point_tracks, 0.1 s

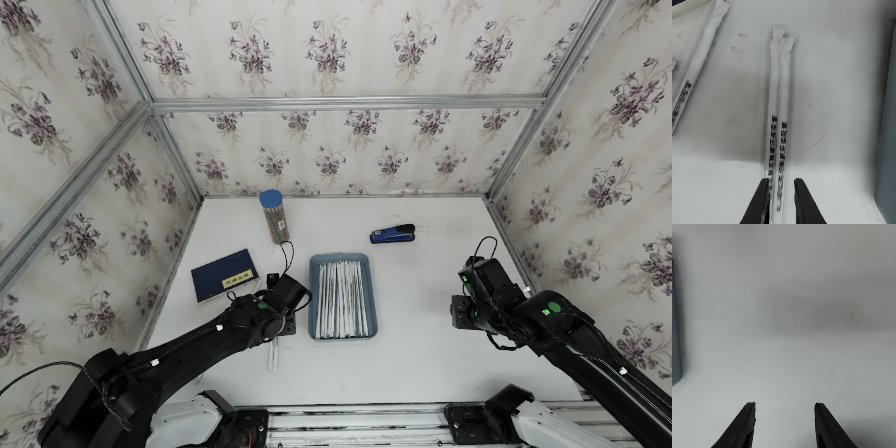R 292 198 649, 3 22 97, 100 5 -5, 40. L -157 257 744, -10 32 94, 99 -6 13, 16. Camera 789, 0 -65 -76
0: (489.2, 315.0, 0.532)
1: (450.2, 309.3, 0.650)
2: (476.7, 311.1, 0.647)
10: (271.2, 322.3, 0.631)
11: (283.4, 321.1, 0.747)
12: (269.4, 322.5, 0.742)

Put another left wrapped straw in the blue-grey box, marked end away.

0: (489.1, 314.9, 0.532)
1: (450.0, 309.3, 0.650)
2: (476.8, 311.1, 0.647)
10: (268.5, 327.5, 0.644)
11: (283.8, 324.3, 0.759)
12: (270.2, 325.1, 0.758)
